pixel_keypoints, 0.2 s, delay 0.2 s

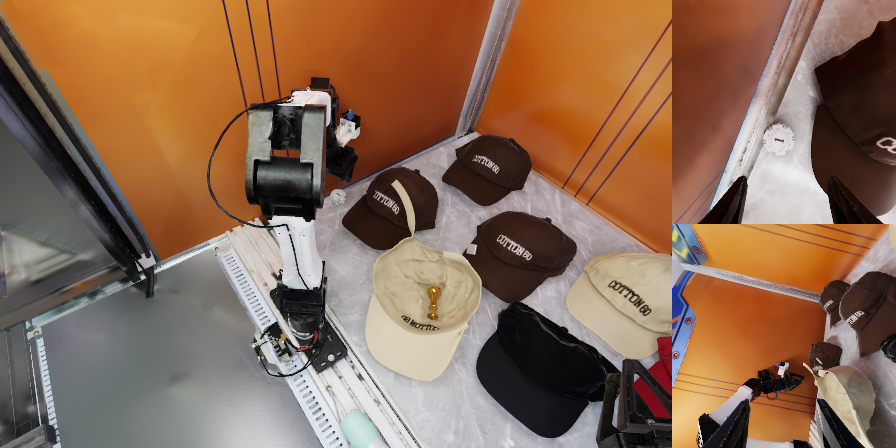R 330 177 419, 12 -79 60, 24 61 75, 45. L 3 -122 876, 23 37 90, 83 41 -39, 59. Camera 700, 0 -64 -77

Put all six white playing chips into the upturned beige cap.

R834894501800717496777744504 L489399543515446540486426539
